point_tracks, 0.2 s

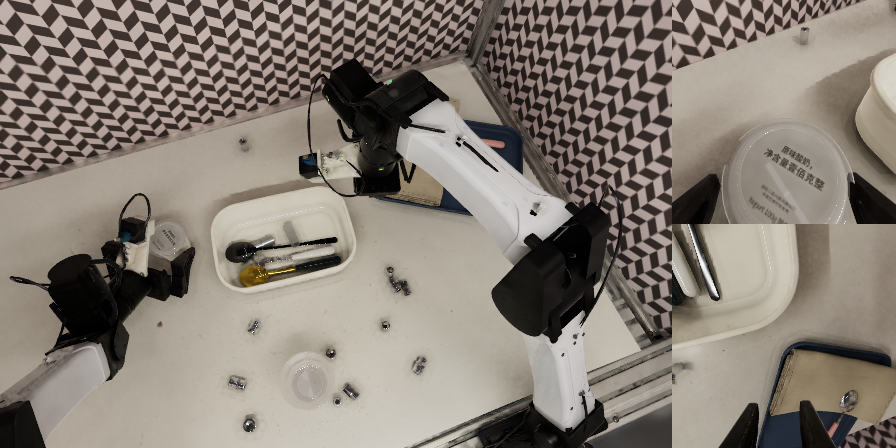R 56 -74 724, -4 24 97, -6 -97 24, 27. L -304 41 769, 25 -58 78, 96 27 -10, 89. Camera 766, 1 -40 -92
0: (379.0, 150.9, 0.608)
1: (370.7, 193.3, 0.719)
2: (368.5, 166.9, 0.730)
10: (123.2, 294.0, 0.676)
11: (193.9, 255.2, 0.763)
12: (137.9, 238.3, 0.775)

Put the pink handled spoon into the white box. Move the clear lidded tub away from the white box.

0: (404.6, 136.4, 0.619)
1: (392.5, 180.8, 0.729)
2: (390.2, 155.1, 0.741)
10: (126.9, 292.9, 0.687)
11: (196.7, 255.4, 0.774)
12: (142.0, 238.7, 0.788)
